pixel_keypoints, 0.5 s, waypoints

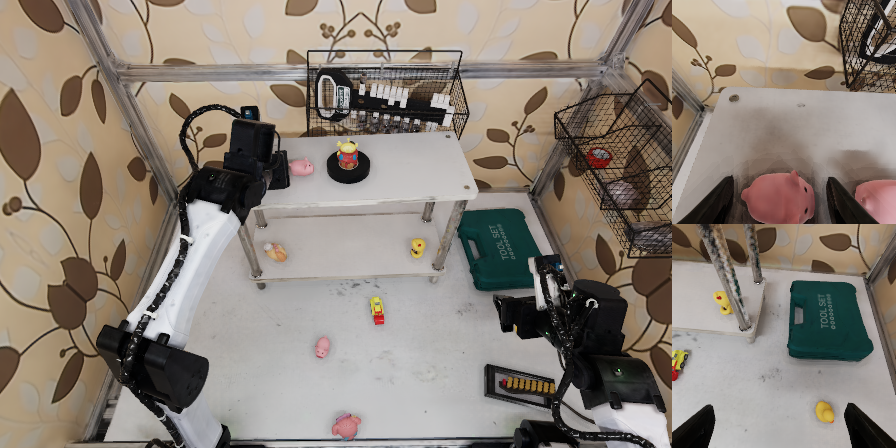R 358 140 738, -9 -27 96, 99 -10 6, 92. L -148 -117 768, -7 -31 95, 100 -8 5, 65. Camera 882, -2 -64 -77

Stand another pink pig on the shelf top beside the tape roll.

R655644586589634529614593566 L383470394430438399382437412
